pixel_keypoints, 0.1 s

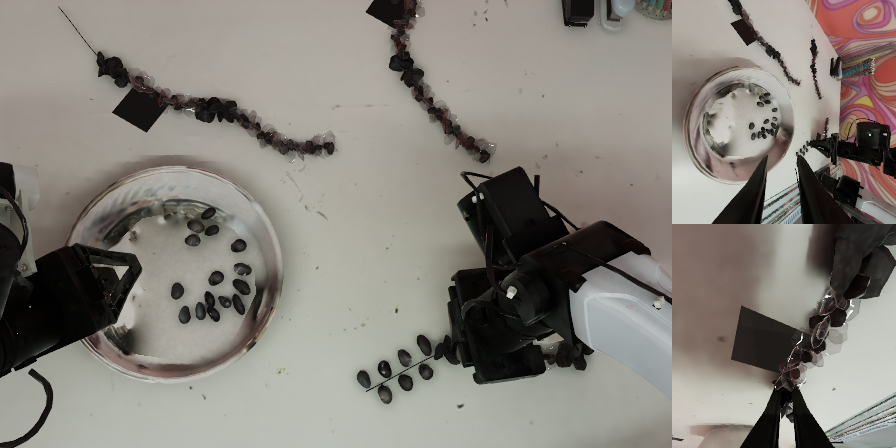R 125 120 863, -25 37 90, 17 93 -33, 10. L -180 39 719, 46 -29 84, 77 -34 -54, 27. Camera 853, 7 -35 -94

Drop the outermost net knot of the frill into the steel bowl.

R678627491621663490626693494 L167656500301557498261586502
